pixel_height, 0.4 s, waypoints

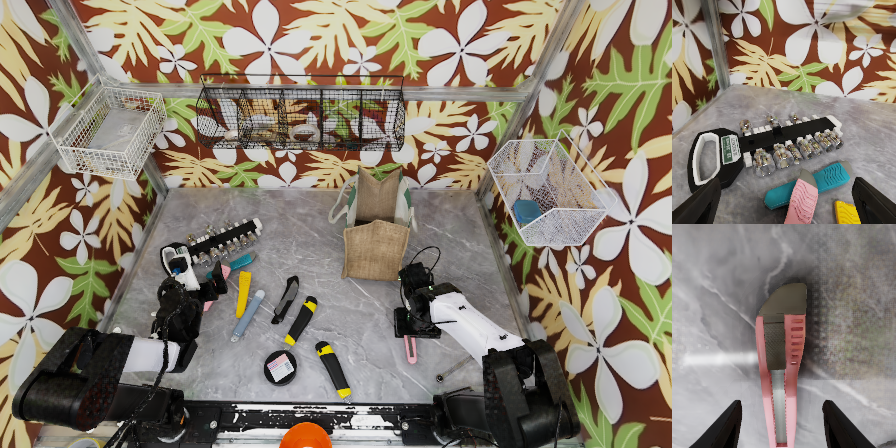R 198 849 329, 2 99 13, 100 -2 -3, 55. L -354 761 461, -13 16 98, 99 -6 15, 92. Camera 886, 0 78 63, 100 0 0

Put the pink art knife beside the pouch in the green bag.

R409332013504499501499 L200268125
